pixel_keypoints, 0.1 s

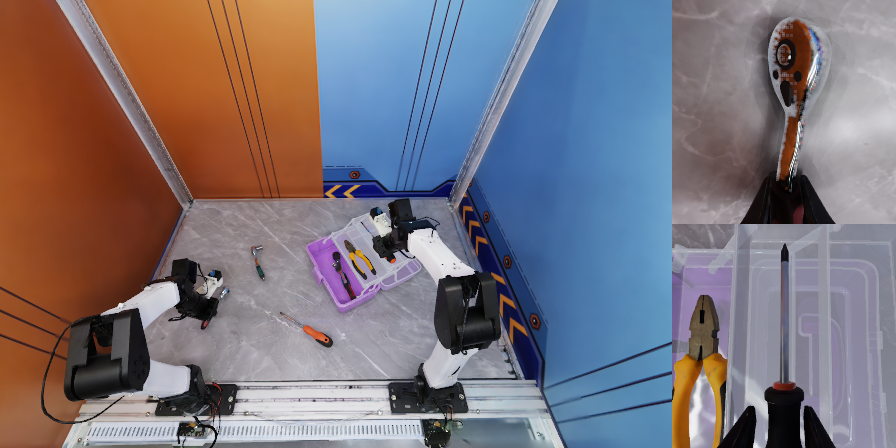R 147 73 924, -24 23 94, 88 -35 31, 34. L -402 284 901, 5 51 86, 97 19 -16, 20. Camera 883, 0 -65 -76

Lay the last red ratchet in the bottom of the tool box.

R563512449538529454555518458 L358618500378634501373632498
